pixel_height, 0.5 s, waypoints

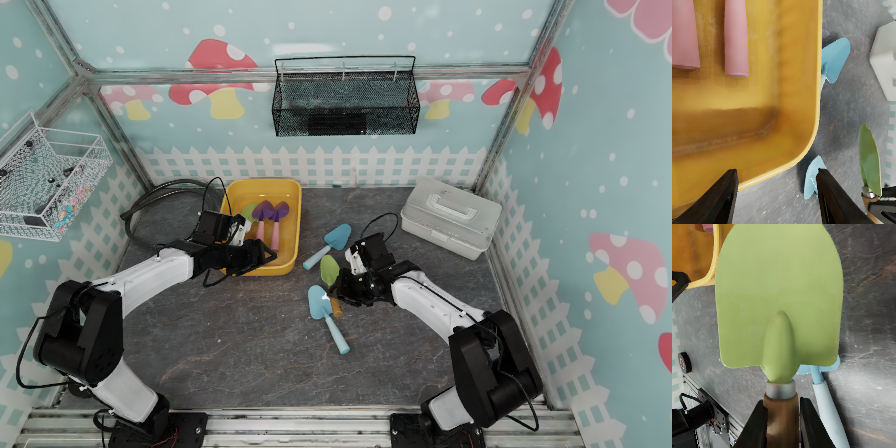R -4 783 402, -62 76 21, 77 63 0, 22. L -191 784 499, 57 73 38, 79 -62 -1, 57. Camera 887, 0 78 62, 100 0 0

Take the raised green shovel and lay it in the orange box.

R313273156501500557478 L273267157497507441501
